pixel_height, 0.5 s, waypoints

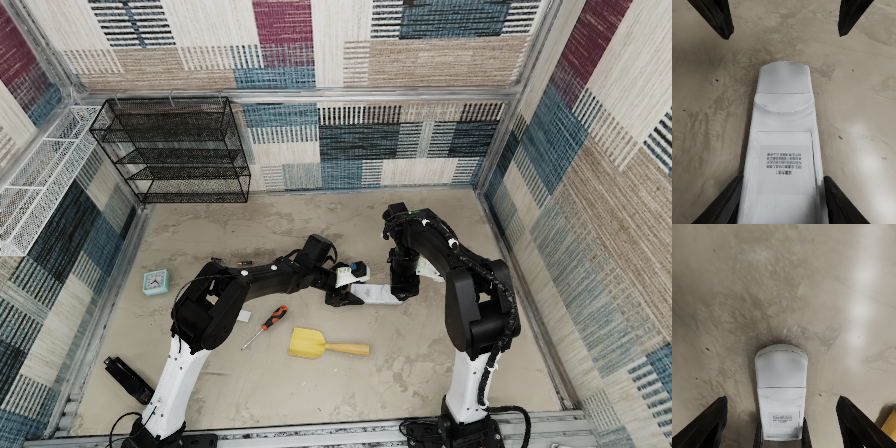R 160 819 464, 3 100 -1, -6 -1 -100, 77. L 54 875 471, 82 57 -3, -5 2 -100, 54. Camera 891, -1 78 63, 100 1 0

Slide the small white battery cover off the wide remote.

R396291031502499501492 L359293013498499502460
